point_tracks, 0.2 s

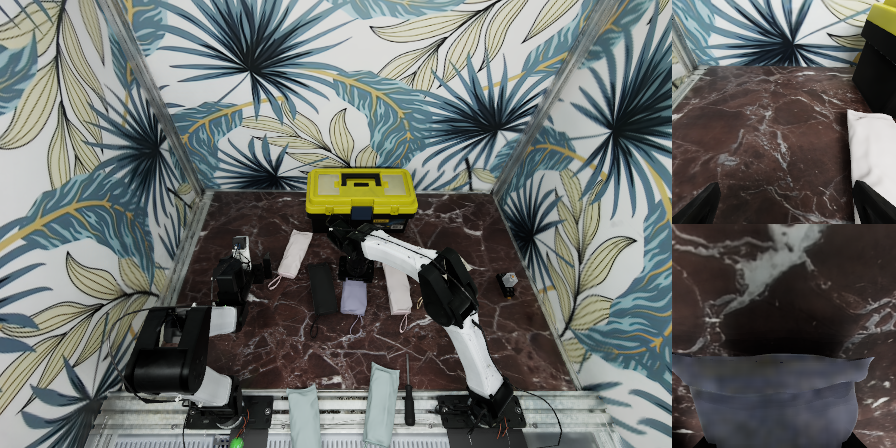R 58 173 971, -1 54 84, 100 7 -4, 54. L -254 97 926, -1 -50 87, 100 -2 0, 94. Camera 881, 1 -62 -78
0: (357.0, 262.3, 0.870)
1: (342.9, 278.2, 0.972)
2: (366.4, 280.1, 0.969)
10: (240.9, 283.0, 0.822)
11: (270.4, 256.1, 0.926)
12: (232.3, 256.7, 0.926)

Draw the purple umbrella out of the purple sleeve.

0: (357.6, 259.2, 0.858)
1: (349.8, 276.0, 0.959)
2: (360.7, 276.9, 0.958)
10: (243.9, 286.0, 0.801)
11: (273.5, 259.9, 0.904)
12: (240.4, 258.3, 0.908)
